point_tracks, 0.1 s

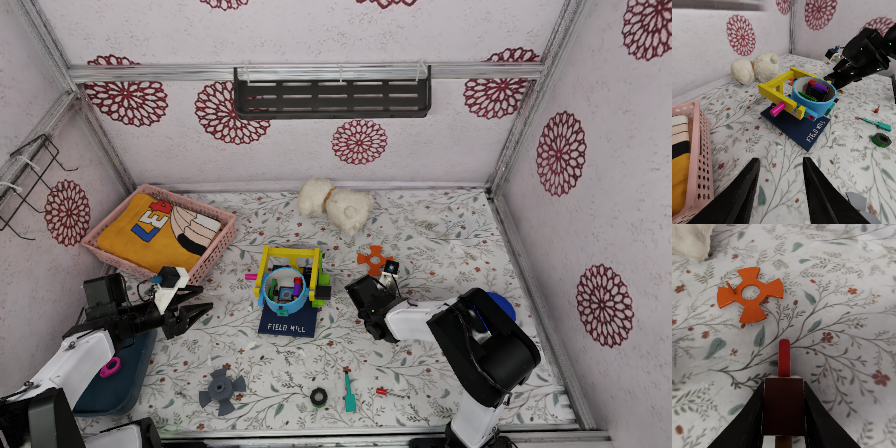R 121 198 975, 19 -2 98, 96 23 -18, 30. L -292 163 838, 75 -18 63, 59 61 -53, 44. Camera 900, 0 -65 -76
0: (380.4, 314.1, 0.857)
1: (374.3, 299.6, 0.979)
2: (393.7, 304.8, 0.970)
10: (142.4, 317.8, 0.762)
11: (207.6, 310.0, 0.821)
12: (195.6, 288.9, 0.855)

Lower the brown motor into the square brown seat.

0: (379.6, 302.0, 0.837)
1: (366.2, 287.0, 0.956)
2: (380.8, 291.3, 0.957)
10: (142.3, 317.8, 0.762)
11: (207.7, 310.0, 0.821)
12: (195.5, 288.7, 0.855)
